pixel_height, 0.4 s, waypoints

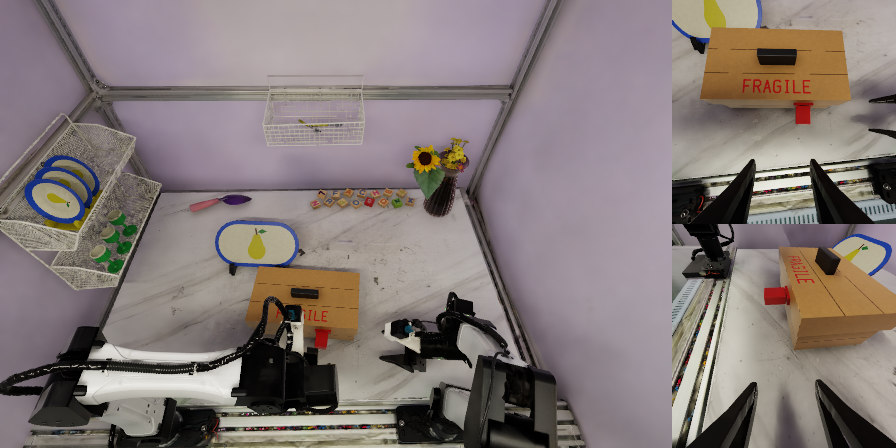R 125 809 284, -85 50 18, 17 -7 98, 58. L -78 712 230, 6 81 58, 100 -1 -8, 51. Camera 881, 0 77 63, 100 0 0

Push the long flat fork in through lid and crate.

done
